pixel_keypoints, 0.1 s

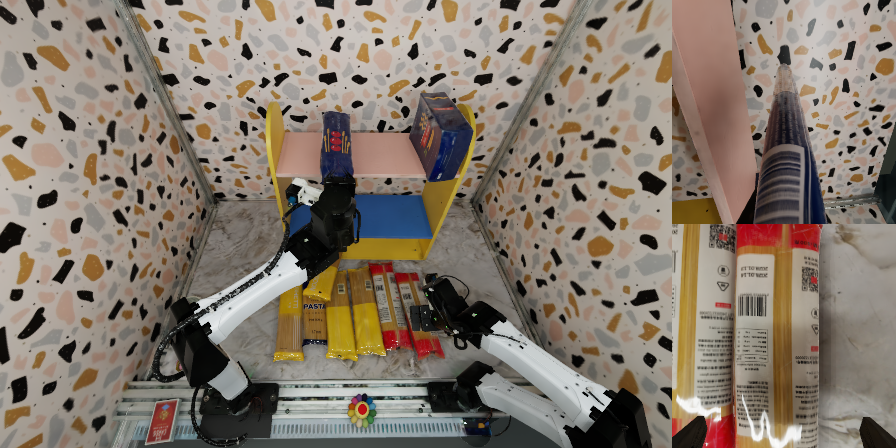R 271 266 818, -5 23 97, 100 -6 6, 94. L 6 -125 652, -1 -82 58, 2 -58 -82, 19. Camera 880, 1 -65 -76

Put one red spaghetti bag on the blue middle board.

R609641499572638499612632499 L503482504504418517503428494
